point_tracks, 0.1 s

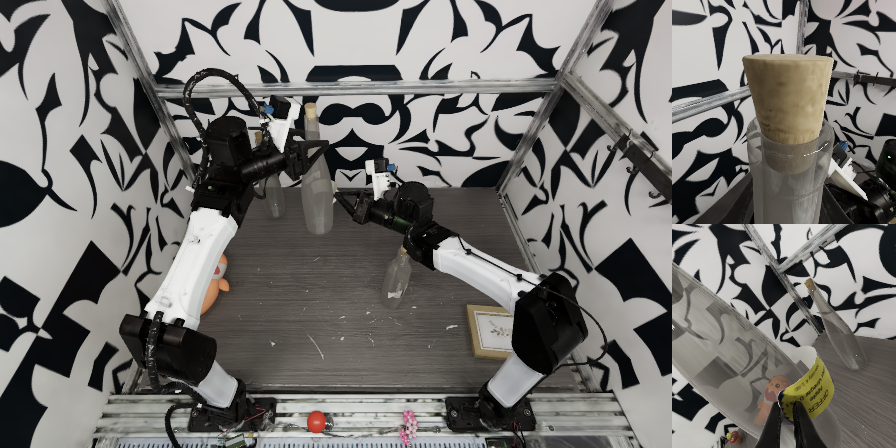R 12 -67 766, -85 -38 36, 45 -16 88, 7. L -37 -170 659, 83 -42 36, 56 61 -56, 32. Camera 887, -1 -63 -78
0: (386.6, 214.2, 0.722)
1: (338.3, 196.2, 0.754)
2: (343.3, 195.2, 0.778)
10: (264.9, 162.0, 0.615)
11: (325.1, 147.5, 0.644)
12: (311.6, 135.5, 0.674)

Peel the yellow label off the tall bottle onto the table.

0: (398.9, 206.3, 0.738)
1: (349.2, 192.7, 0.762)
2: (351.8, 191.6, 0.780)
10: (261.0, 160.9, 0.617)
11: (314.8, 140.6, 0.660)
12: (309.2, 136.2, 0.670)
